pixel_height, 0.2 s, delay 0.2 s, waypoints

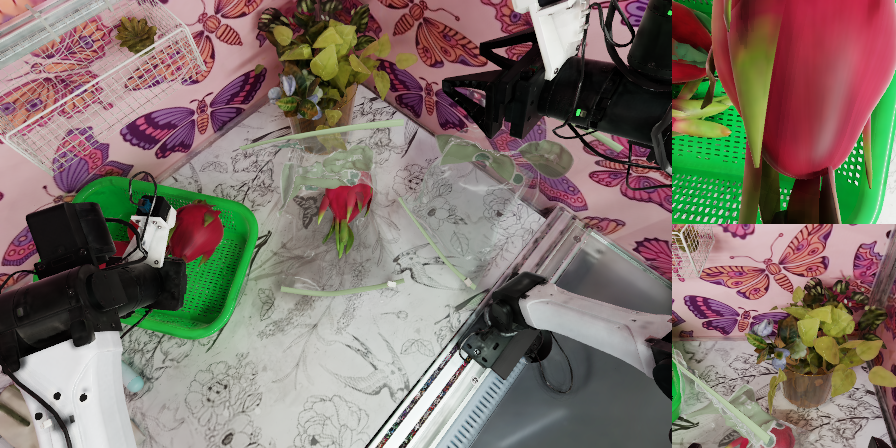R 155 307 322, -69 36 63, 68 0 73, 70. L -246 549 150, 4 92 40, 100 -1 -8, 14. Camera 749, 1 92 39, 100 -1 0

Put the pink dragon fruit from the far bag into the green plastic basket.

R472069442500500500499 L185282148501499501486
